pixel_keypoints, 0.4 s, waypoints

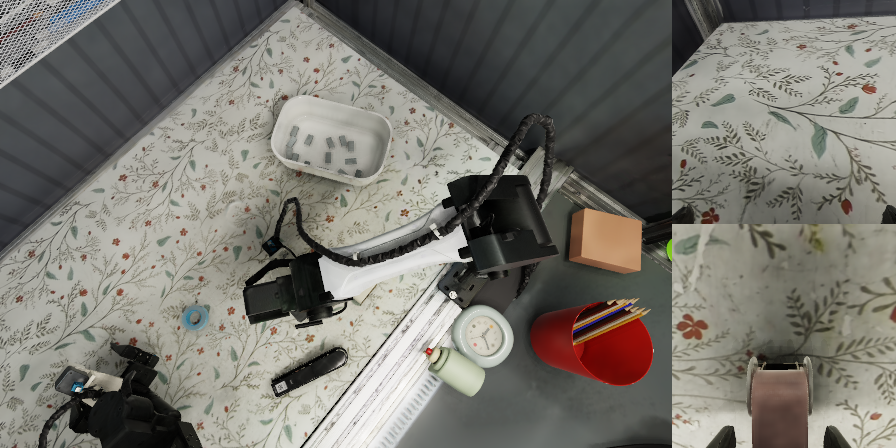R -55 128 721, -11 15 98, 74 -64 18, 40. L -423 266 648, -84 -25 48, 45 -80 39, 96. Camera 760, 0 -27 -96

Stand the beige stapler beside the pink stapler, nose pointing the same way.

R474596462459611467485577469 L303771500
